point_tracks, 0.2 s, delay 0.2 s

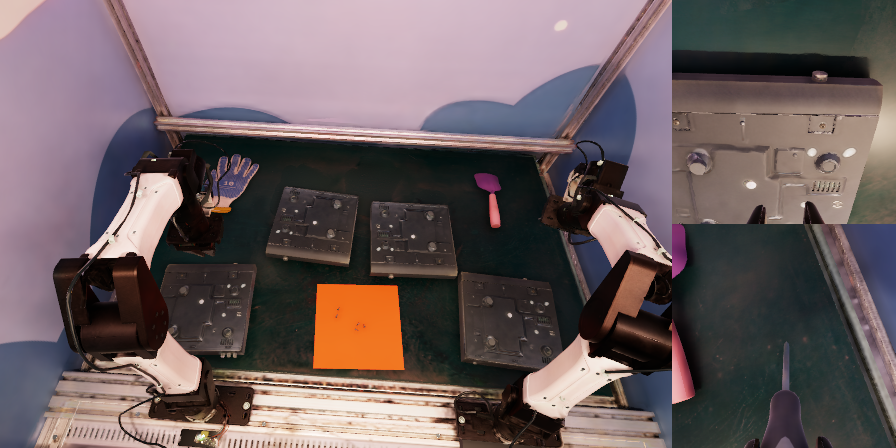R 522 -17 879, 20 1 98, 93 31 -20, 26. L -280 58 804, -1 57 82, 100 -4 4, 19. Camera 851, 2 -55 -84
0: (577.7, 214.8, 0.761)
1: (545.5, 213.7, 0.883)
2: (565.7, 219.7, 0.874)
10: (189.6, 218.7, 0.706)
11: (216.3, 250.3, 0.805)
12: (198.1, 251.0, 0.804)

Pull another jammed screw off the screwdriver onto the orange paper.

0: (571.0, 214.4, 0.785)
1: (549.2, 207.9, 0.903)
2: (557.8, 210.6, 0.898)
10: (189.7, 218.8, 0.706)
11: (216.4, 250.4, 0.805)
12: (198.1, 251.1, 0.804)
